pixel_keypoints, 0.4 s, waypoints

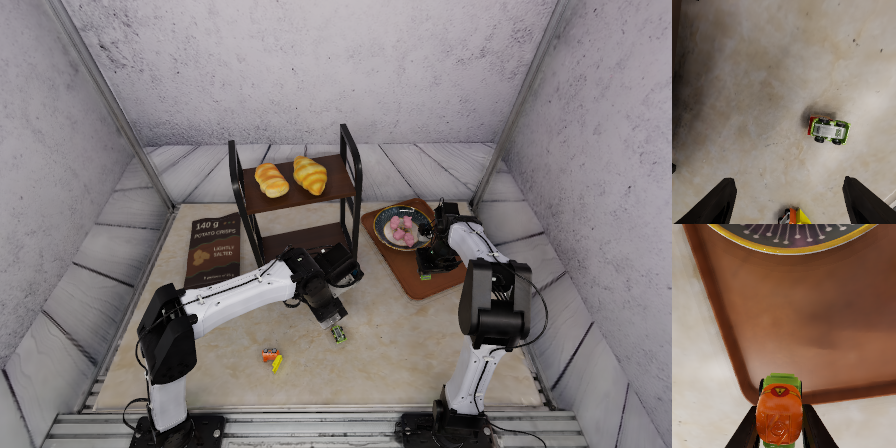R 263 136 943, -11 53 84, 98 -6 16, 27. L -26 208 822, 14 48 86, 55 69 -47, 75. Camera 886, -1 -66 -75

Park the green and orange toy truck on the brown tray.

R625529521601558518611555520 L499612528508665509493622515
